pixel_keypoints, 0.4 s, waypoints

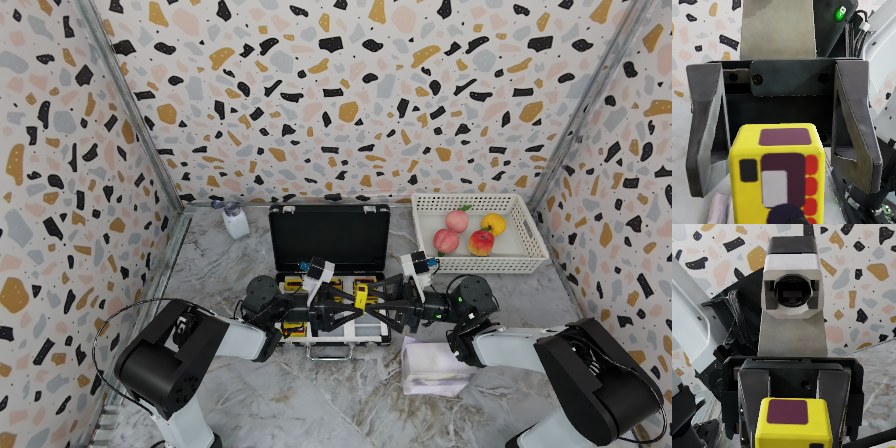R 70 147 731, -99 -13 -2, 4 -47 88, 59. L 41 167 747, 100 -3 -9, -6 46 -89, 25. Camera 873, 0 -67 -74

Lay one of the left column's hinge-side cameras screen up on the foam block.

R591622502531631500531590507 L462625500520633505521615496
